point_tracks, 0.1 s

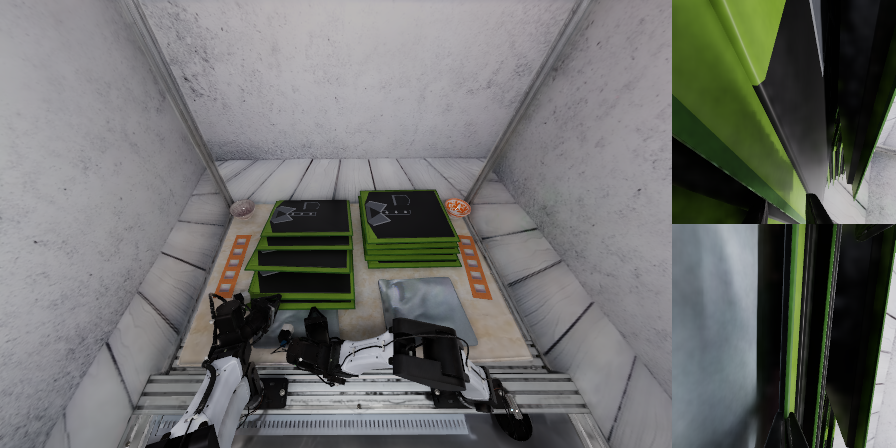R -74 289 752, -21 -46 86, -4 -88 -48, 4. L -197 256 758, 42 -30 86, 21 -89 -41, 21. Camera 801, -1 -66 -75
0: (319.2, 343.8, 0.648)
1: (314.2, 313.3, 0.758)
2: (313.6, 308.3, 0.746)
10: (251.1, 324.6, 0.655)
11: (278.1, 295.6, 0.750)
12: (276.9, 304.8, 0.767)

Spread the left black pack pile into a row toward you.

0: (319.1, 343.8, 0.648)
1: (314.2, 312.9, 0.757)
2: (313.7, 308.7, 0.747)
10: (250.8, 324.3, 0.655)
11: (277.1, 294.9, 0.751)
12: (275.7, 304.4, 0.768)
